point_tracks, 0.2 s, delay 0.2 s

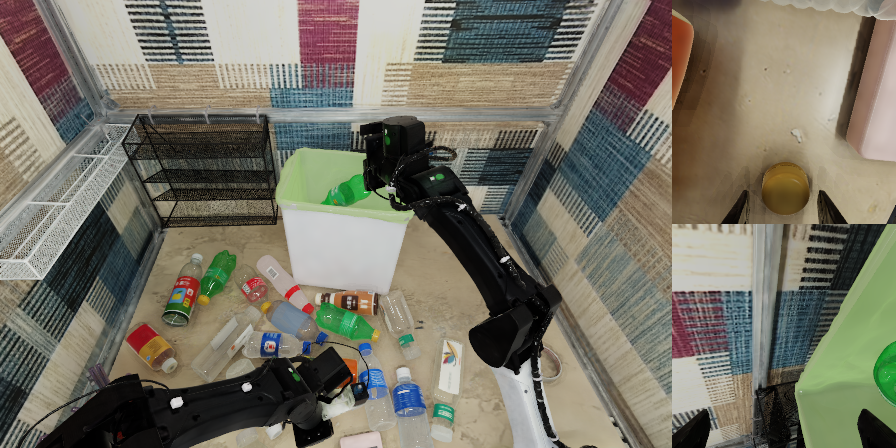R 70 -166 756, -28 -47 84, 12 85 51, 92. L -37 404 697, 17 66 73, 29 68 -68, 40. Camera 804, 1 -70 -71
0: (390.1, 166.1, 0.655)
1: (365.8, 123.0, 0.727)
2: (369.3, 172.2, 0.785)
10: (303.5, 406.9, 0.609)
11: (321.8, 438.9, 0.676)
12: (314.2, 407.3, 0.717)

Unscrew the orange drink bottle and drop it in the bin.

0: (391.4, 165.4, 0.650)
1: (367.0, 121.1, 0.720)
2: (369.8, 170.9, 0.779)
10: (303.5, 406.9, 0.609)
11: (321.9, 439.3, 0.676)
12: (314.1, 407.0, 0.717)
